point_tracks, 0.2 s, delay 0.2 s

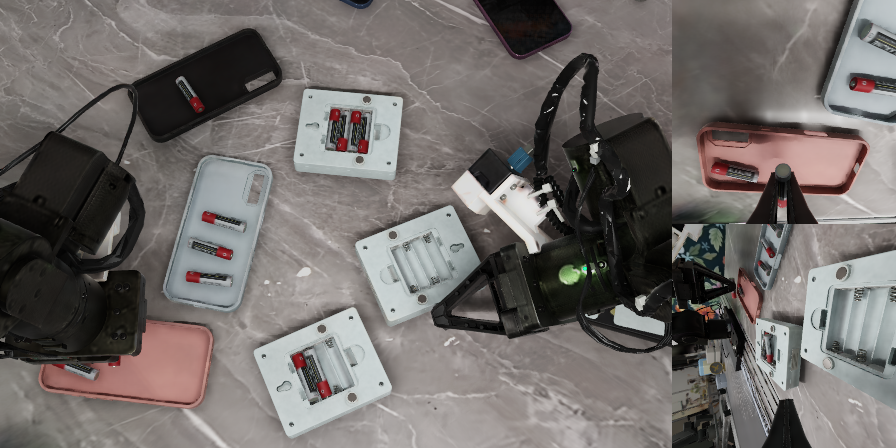R 93 74 665, -82 32 48, 52 6 85, 0. L -193 95 693, 8 31 95, 100 -4 -7, 9. Camera 723, -3 -35 -94
0: (588.7, 271.7, 0.608)
1: (443.6, 314.3, 0.657)
2: (453.3, 313.4, 0.674)
10: (55.4, 304.0, 0.579)
11: (128.5, 333.2, 0.692)
12: (95.6, 334.1, 0.694)

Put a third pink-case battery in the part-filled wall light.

10: (126.3, 308.2, 0.534)
11: (185.7, 332.0, 0.649)
12: (158.9, 337.2, 0.649)
